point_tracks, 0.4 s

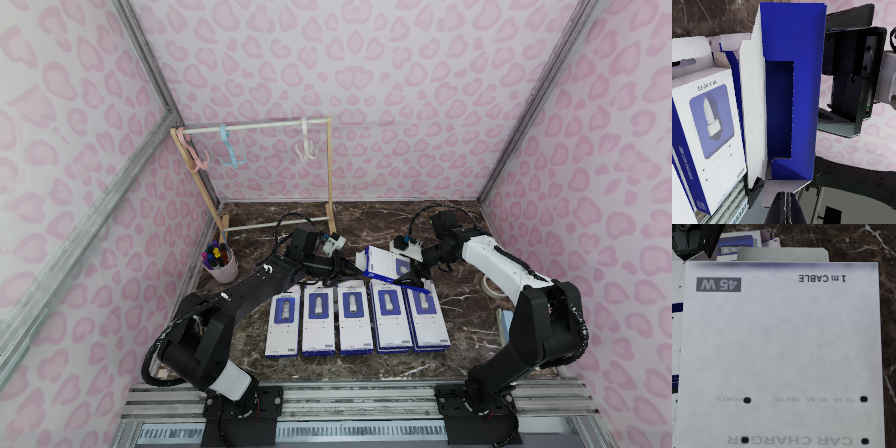R 183 131 826, -74 39 55, 10 -75 66, 89. L 60 137 772, 93 22 28, 36 -60 -72, 0. Camera 876, 0 -64 -77
0: (435.6, 255.0, 0.760)
1: (398.6, 284.4, 0.790)
2: (396.8, 253.1, 0.862)
10: (316.3, 265.6, 0.738)
11: (359.0, 271.7, 0.765)
12: (356.0, 275.1, 0.779)

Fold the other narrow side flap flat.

0: (427.7, 257.6, 0.753)
1: (392.4, 289.1, 0.780)
2: (388.5, 257.2, 0.850)
10: (316.9, 267.2, 0.738)
11: (359.3, 274.3, 0.765)
12: (356.1, 277.6, 0.779)
